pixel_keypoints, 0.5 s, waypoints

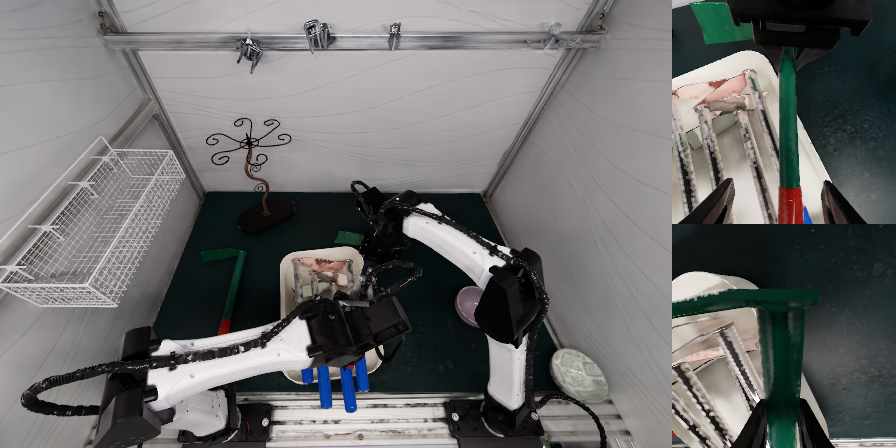R 102 111 752, -15 60 78, 95 31 -7, 23. L 52 181 615, 17 -5 98, 94 30 -15, 61. Camera 794, 0 -64 -77

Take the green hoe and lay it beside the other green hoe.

R552517463530550469540555473 L525644585543622575509604566
